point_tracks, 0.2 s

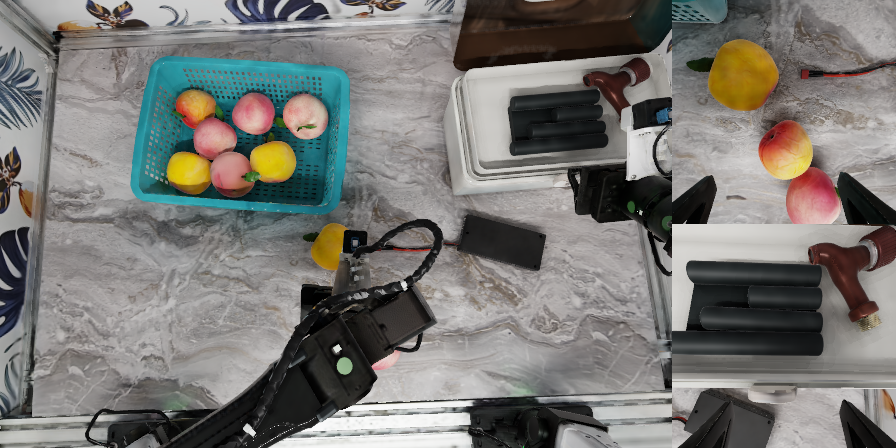R 374 -73 605, -1 -44 90, 99 -10 -4, 76. L 26 112 647, 7 -14 99, 100 6 -6, 92. Camera 787, -2 -18 -98
0: (661.1, 206.8, 0.497)
1: (567.8, 175.6, 0.606)
2: (637.2, 168.4, 0.603)
10: (349.8, 328.6, 0.529)
11: (390.3, 301.0, 0.644)
12: (316.1, 295.8, 0.651)

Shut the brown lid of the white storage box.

0: (650.0, 218.8, 0.503)
1: (559.4, 179.5, 0.607)
2: (627.4, 173.8, 0.606)
10: (352.4, 336.7, 0.540)
11: (388.3, 310.3, 0.658)
12: (314.7, 306.7, 0.660)
